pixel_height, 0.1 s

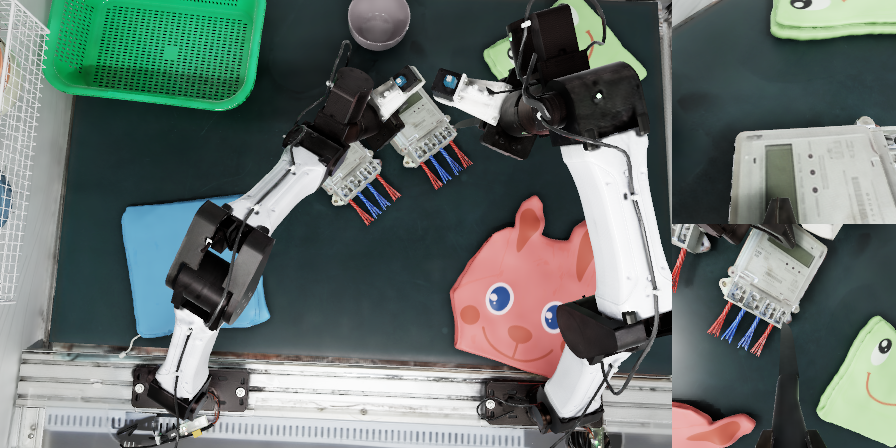R 224 706 247, -9 96 26, 37 -21 90, 18. L 113 877 331, 69 57 45, 54 1 -84, 0. Camera 940, 0 99 13, 100 0 0

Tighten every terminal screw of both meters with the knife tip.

R493119230505442485482 L399111054497500502500
